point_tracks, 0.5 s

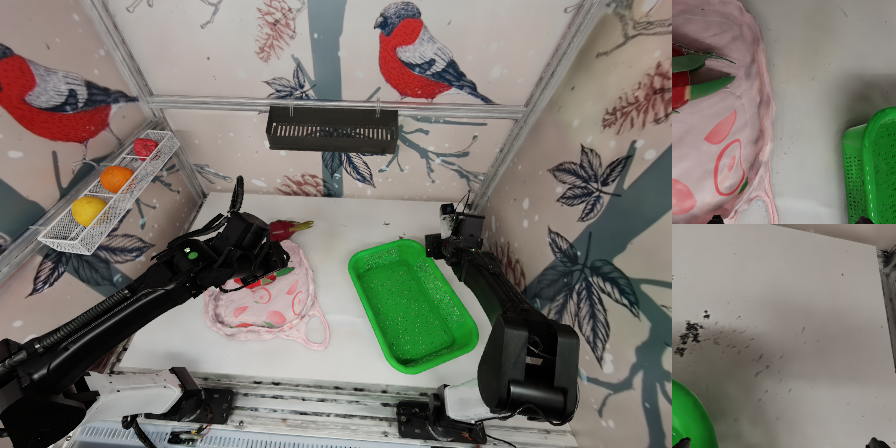R 326 48 803, 15 -14 98, 98 -12 -17, 75. L -150 93 666, 28 9 95, 87 -43 -22, 57. Camera 814, 0 -64 -77
0: (455.4, 249.2, 0.685)
1: (427.5, 241.6, 0.811)
2: (460.4, 238.2, 0.795)
10: (247.4, 263.7, 0.551)
11: (289.1, 254.8, 0.657)
12: (263.9, 267.1, 0.674)

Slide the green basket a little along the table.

0: (466.6, 239.2, 0.675)
1: (432.4, 258.4, 0.773)
2: (456.9, 252.1, 0.791)
10: (282.0, 303.8, 0.571)
11: (328.4, 305.1, 0.646)
12: (304.8, 315.9, 0.674)
